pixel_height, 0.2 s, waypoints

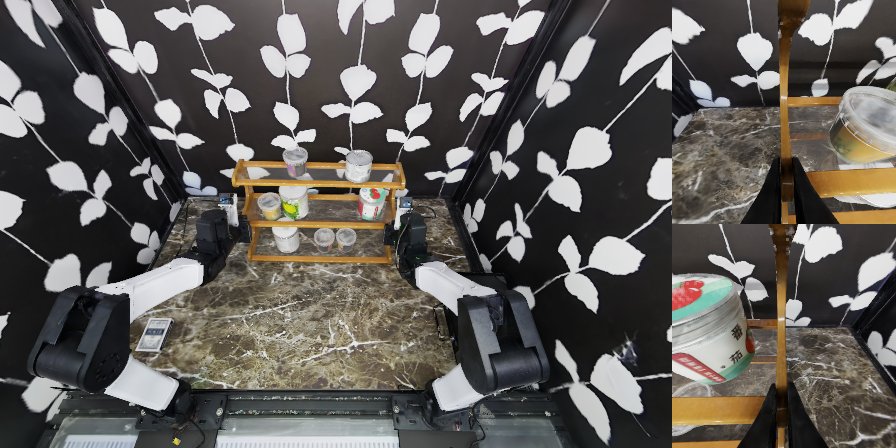R 193 624 526, 1 38 92, 100 1 -1, 11. L -284 617 529, 4 38 92, 100 -1 -4, 12. Camera 797, 1 77 64, 100 -1 0

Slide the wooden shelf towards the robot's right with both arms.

R393223162501498498489 L242222160500495503488
